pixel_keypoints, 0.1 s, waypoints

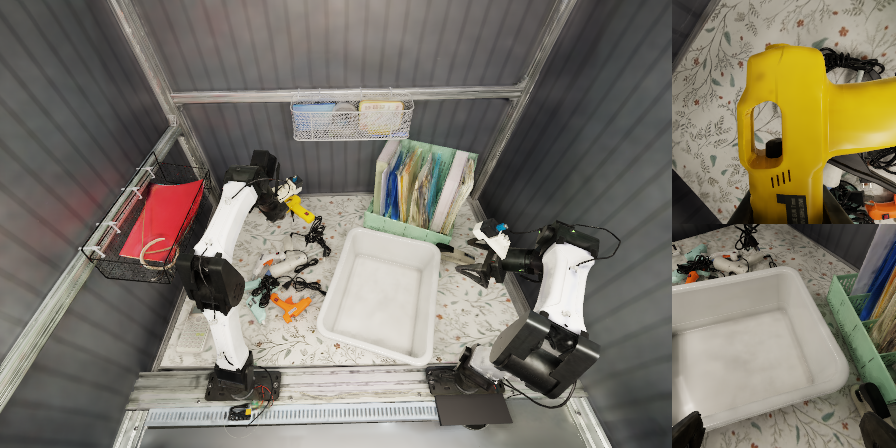R 342 83 715, -69 -1 72, 56 -64 52, 93. L -183 -36 865, 10 29 95, 68 68 -28, 36. Camera 875, -2 -64 -77

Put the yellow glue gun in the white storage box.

R684555499623571499636525499 L427457417444475440440468427
